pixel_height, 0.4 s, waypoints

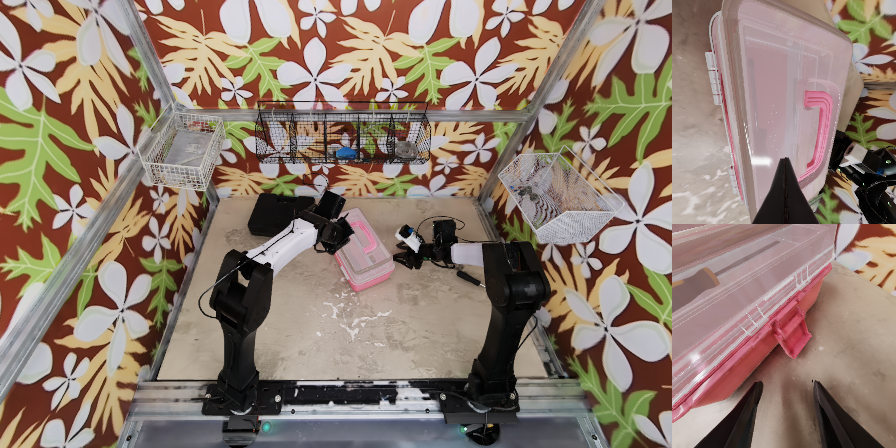R 219 832 548, -74 57 36, 45 2 89, 50. L 38 735 528, 45 82 35, 74 -57 36, 1. Camera 878, 0 78 63, 100 0 0

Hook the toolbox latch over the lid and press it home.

R396252044501500501501 L344248119492501507501
